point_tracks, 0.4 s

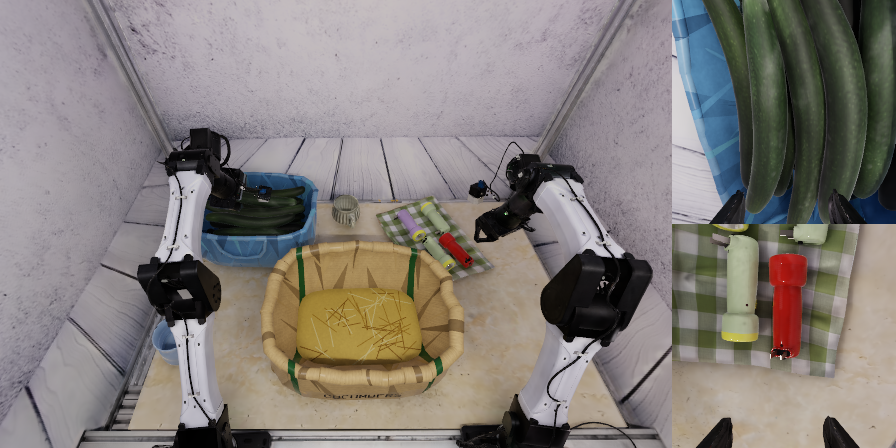R 397 27 811, -11 48 87, 89 -33 30, 48. L -263 -75 843, 13 17 98, -14 98 -15, 45. Camera 803, -1 -66 -75
0: (514.4, 211.1, 0.706)
1: (476.5, 238.8, 0.801)
2: (495.8, 230.0, 0.821)
10: (218.4, 184.0, 0.726)
11: (238.4, 208.2, 0.839)
12: (242.8, 185.6, 0.848)

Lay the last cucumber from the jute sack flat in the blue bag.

0: (514.3, 211.1, 0.706)
1: (476.5, 238.8, 0.801)
2: (495.7, 229.9, 0.821)
10: (206.5, 187.3, 0.663)
11: (235.0, 216.1, 0.768)
12: (238.7, 192.1, 0.783)
